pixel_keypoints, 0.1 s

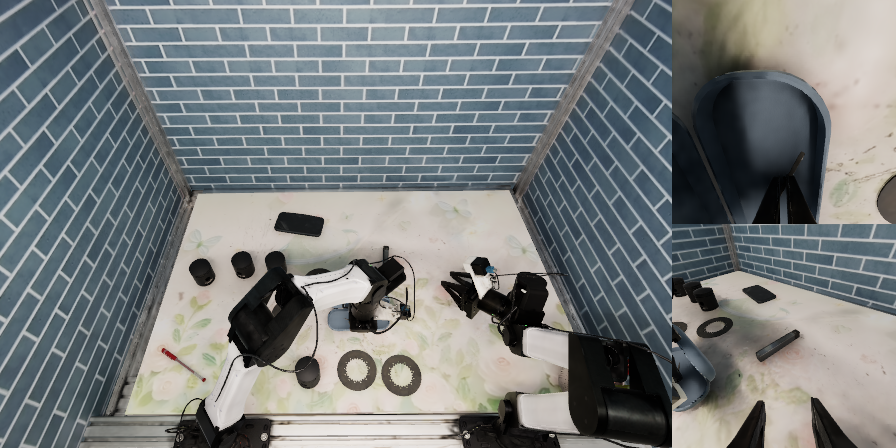R 286 141 877, -67 -36 65, 72 -53 45, 35. L 64 255 919, -1 56 83, -1 83 -56, 6. Camera 889, 0 -64 -77

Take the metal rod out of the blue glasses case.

R660621500608593502619576498 L525622490521655492525634497
